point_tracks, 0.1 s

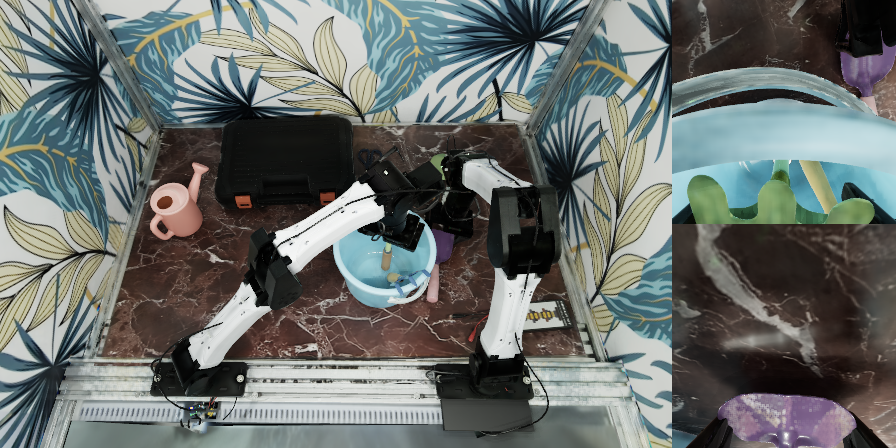R 266 34 1027, -11 63 77, 97 23 -5, 70. L 121 29 895, 11 36 93, 91 34 -24, 80. Camera 940, -2 -50 -87
0: (456.4, 206.1, 0.935)
1: (423.3, 233.4, 1.030)
2: (458.0, 241.5, 1.025)
10: (391.7, 216.6, 0.784)
11: (411.9, 244.9, 0.883)
12: (369.7, 229.3, 0.907)

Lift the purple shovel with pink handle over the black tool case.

0: (464.5, 190.4, 0.898)
1: (433.0, 219.7, 0.995)
2: (461.9, 226.7, 0.990)
10: (390.9, 212.9, 0.768)
11: (413.4, 240.8, 0.867)
12: (370.3, 225.3, 0.893)
